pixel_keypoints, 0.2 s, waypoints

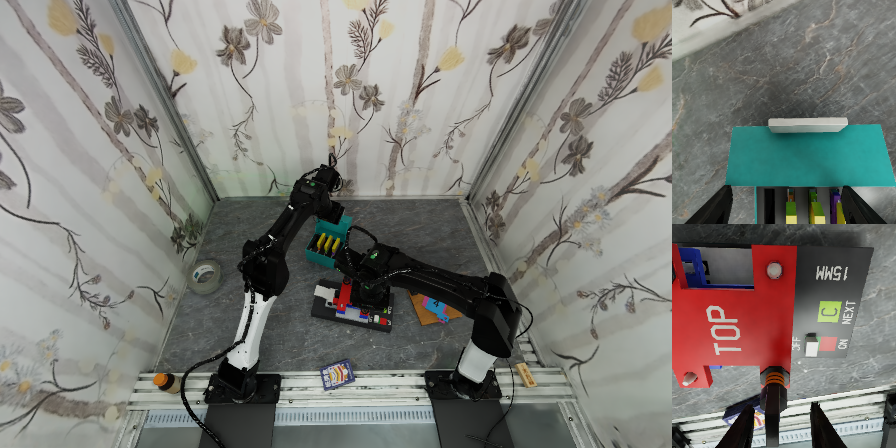R 92 240 799, 1 63 77, 98 14 -13, 39. L -30 -32 978, 15 24 96, 92 33 -22, 78. Camera 908, 0 -63 -78

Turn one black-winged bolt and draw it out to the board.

R534594500518618502541624501 L474469451497499447473475462
